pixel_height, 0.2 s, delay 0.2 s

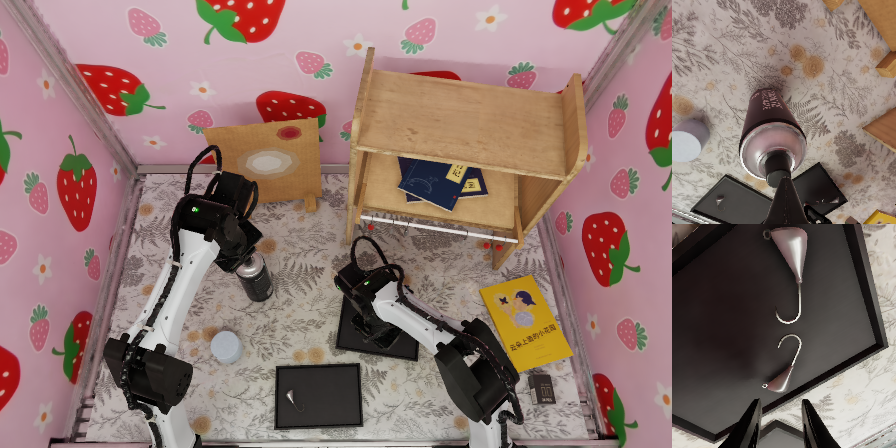R 98 1043 256, 10 99 -13, 75 -16 -64, 32. L -194 867 394, 5 98 19, 68 -18 72, 0. Camera 1085, 0 88 47, 100 0 0

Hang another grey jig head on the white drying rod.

R371330058529549488501 L245253218500500500500
